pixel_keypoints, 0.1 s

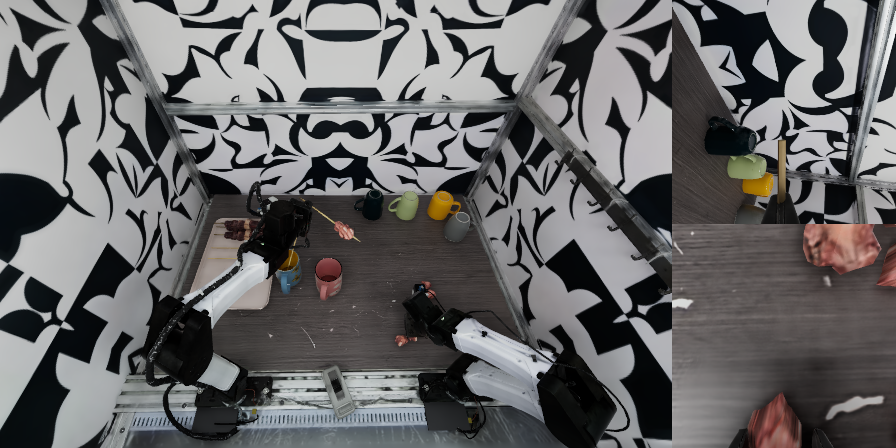R 252 311 898, 0 25 97, 100 -4 0, 36. L -83 -59 849, 31 -56 77, 19 -76 -63, 3. Camera 909, 1 -62 -78

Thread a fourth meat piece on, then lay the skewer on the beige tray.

R590651503570645502585644503 L455505500473468503472473497
